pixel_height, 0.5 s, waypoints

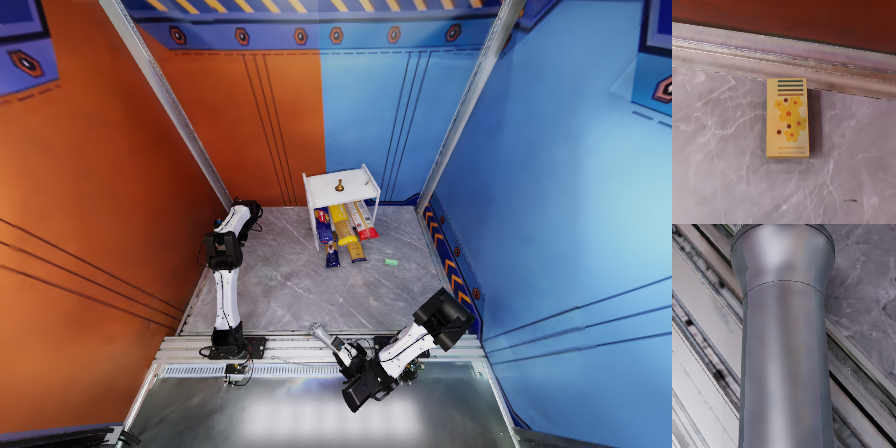R 5 855 118, -61 62 50, 62 -2 79, 33. L -509 794 569, -68 72 -15, -19 2 98, 87. Camera 890, 0 76 65, 100 1 0

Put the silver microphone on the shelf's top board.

R351304220502528510467 L233240097500500500500
